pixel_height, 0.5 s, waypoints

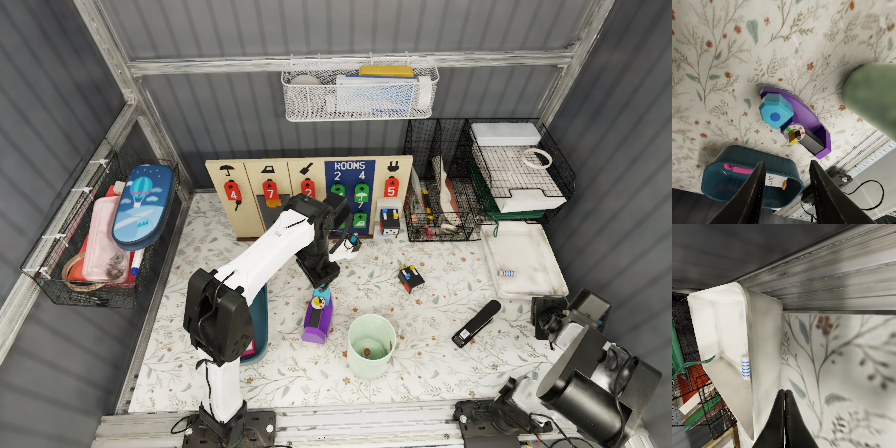R 514 857 375, 17 74 66, -1 67 -75, 0. L -55 736 399, 0 100 -3, 53 -3 -85, 40. Camera 900, -1 79 61, 100 2 0

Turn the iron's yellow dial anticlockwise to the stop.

L318287154506590499486
